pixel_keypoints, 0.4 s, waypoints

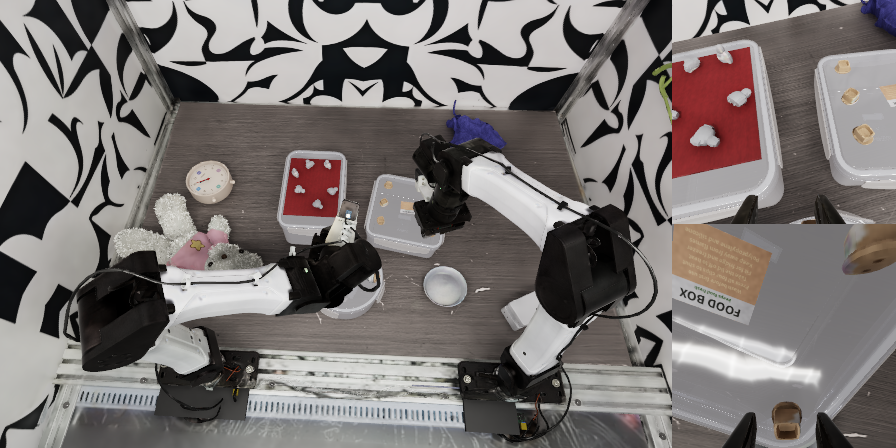R 212 15 840, 2 48 88, 97 -22 10, 32. L 14 17 797, 15 -51 85, 96 26 -1, 33. Camera 843, -1 -47 -88

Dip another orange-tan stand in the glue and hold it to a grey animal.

R609467500584515500608505500 L484433494507451512484428519
